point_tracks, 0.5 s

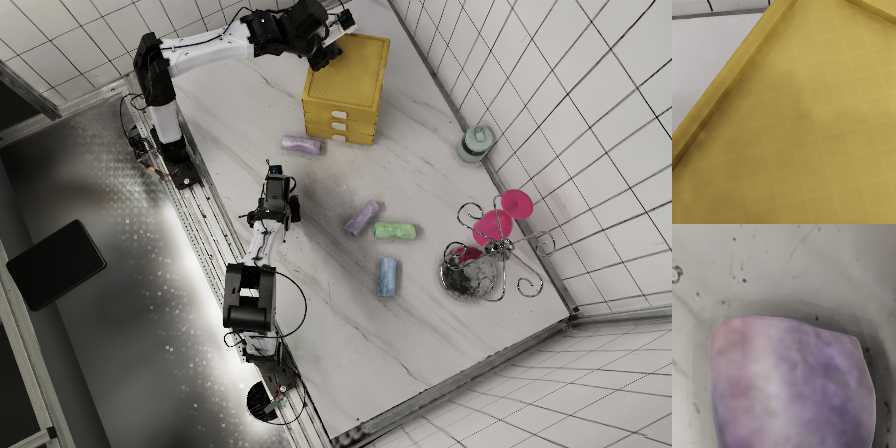R -146 -50 1418, -2 -19 98, 100 -7 1, 56. L 4 -423 1287, 64 -9 77, 38 90 -21, 0. Camera 1391, 0 -23 -97
0: (278.0, 213.1, 1.300)
1: (267.9, 206.6, 1.418)
2: (295.9, 204.6, 1.418)
10: (304.2, 42.9, 1.195)
11: (339.1, 54.9, 1.285)
12: (336.0, 48.1, 1.289)

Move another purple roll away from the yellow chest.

0: (272.1, 194.8, 1.242)
1: (265.6, 185.1, 1.360)
2: (293.9, 193.3, 1.360)
10: (304.3, 44.8, 1.200)
11: (337.9, 57.7, 1.293)
12: (334.9, 50.9, 1.297)
